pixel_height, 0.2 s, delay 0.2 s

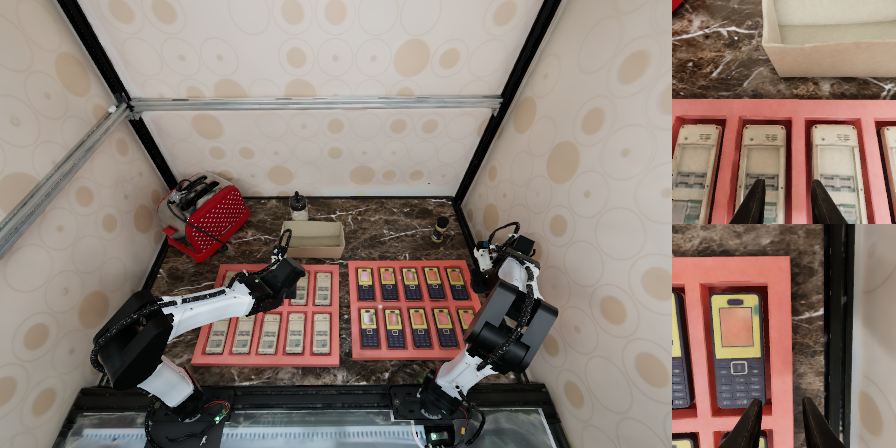R 440 806 434, 5 94 33, 100 -5 -1, 32. L -161 803 446, -4 74 67, 100 4 2, 32. Camera 885, 0 77 64, 100 0 0

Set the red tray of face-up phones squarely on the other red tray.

R478286080497498501499 L299288081485496501499
